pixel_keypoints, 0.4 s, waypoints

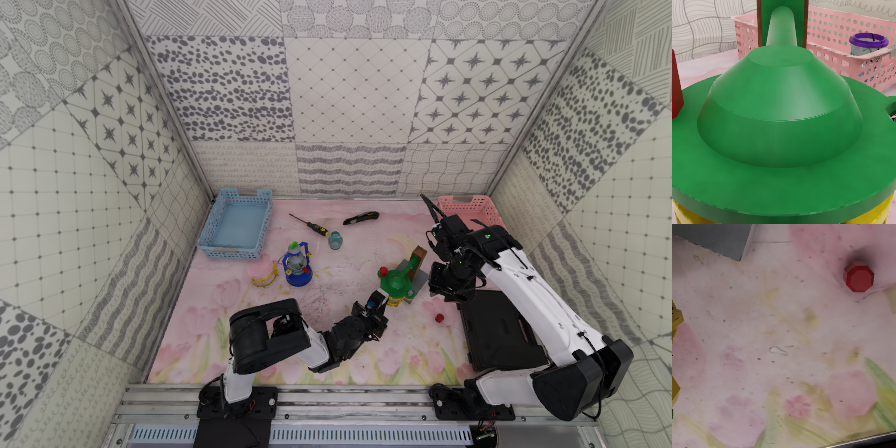R 267 181 734, -6 60 80, 94 31 -16, 35. L 140 216 812, 66 -51 55, 75 52 -41, 4. Camera 886, 1 -63 -77

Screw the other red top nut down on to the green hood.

R627591604601621578621615603 L523658500551616502546611498
